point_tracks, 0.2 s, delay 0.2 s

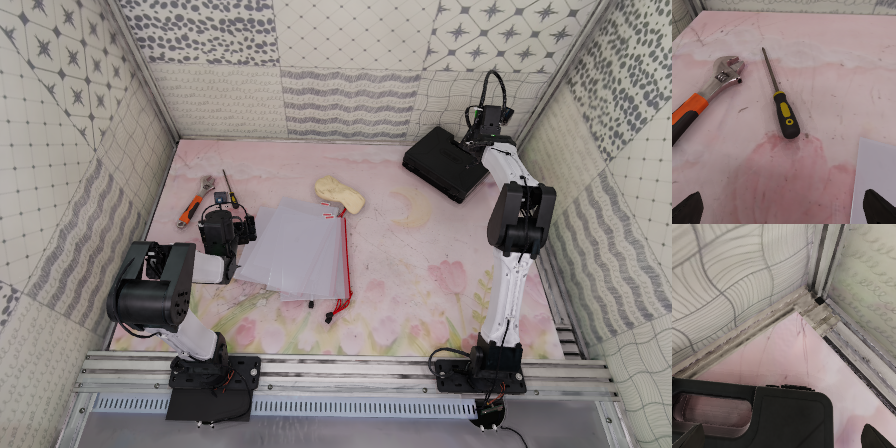R 455 -229 1073, 46 -17 87, 78 55 -30, 88. L -292 -12 984, -18 -47 86, 98 -10 15, 94. Camera 889, 2 -54 -84
0: (483.3, 147.1, 0.969)
1: (471.3, 139.3, 1.090)
2: (503.6, 156.8, 1.057)
10: (226.4, 241.9, 0.881)
11: (251.2, 217.5, 0.993)
12: (208.8, 221.5, 0.976)

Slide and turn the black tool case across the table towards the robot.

0: (487.3, 148.0, 0.976)
1: (473.6, 140.8, 1.098)
2: (502.9, 162.3, 1.072)
